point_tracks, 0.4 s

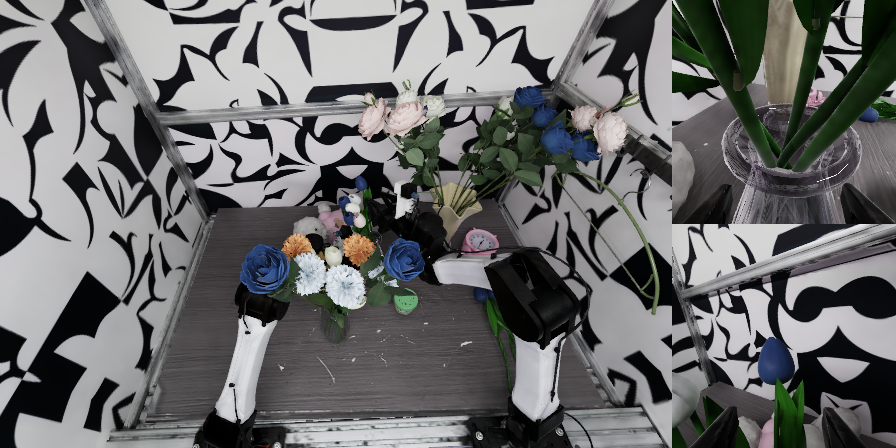R 112 -70 813, -56 -70 45, 80 -34 49, 50. L 102 74 908, 96 -22 17, 27 70 -66, 66. Camera 824, -3 -67 -74
0: (405.7, 229.4, 0.760)
1: (367.1, 202.5, 0.796)
2: (385.8, 195.1, 0.830)
10: (331.5, 257.3, 0.887)
11: (374.1, 258.9, 0.879)
12: (364.3, 238.0, 0.936)

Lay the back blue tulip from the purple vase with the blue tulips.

0: (405.6, 229.1, 0.758)
1: (367.4, 201.0, 0.791)
2: (386.4, 194.0, 0.827)
10: (331.5, 257.3, 0.887)
11: (373.9, 258.6, 0.880)
12: (364.4, 238.2, 0.936)
